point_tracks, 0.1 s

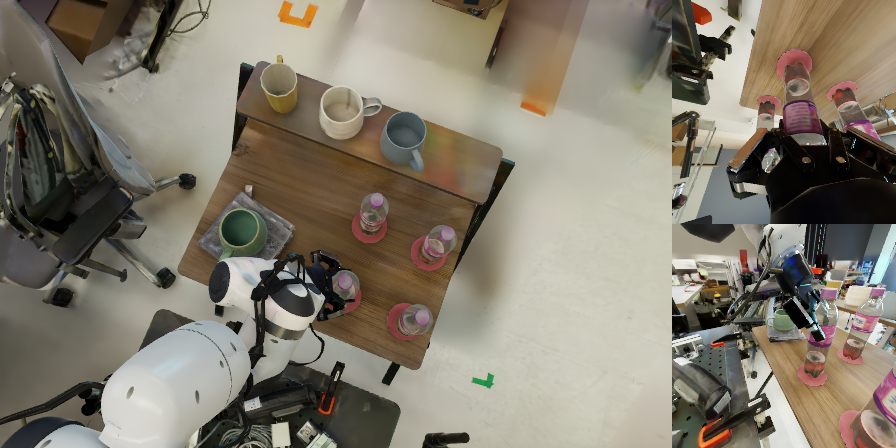R 26 133 1111, 63 12 77, -10 -97 24, 60. Camera 1264, 0 -24 -97
0: (310.6, 284.4, 1.019)
1: (350.2, 305.1, 1.102)
2: (346.1, 267.9, 1.121)

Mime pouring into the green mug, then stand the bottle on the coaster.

0: (310.6, 284.5, 1.020)
1: (349.0, 295.7, 1.107)
2: (347.0, 277.3, 1.117)
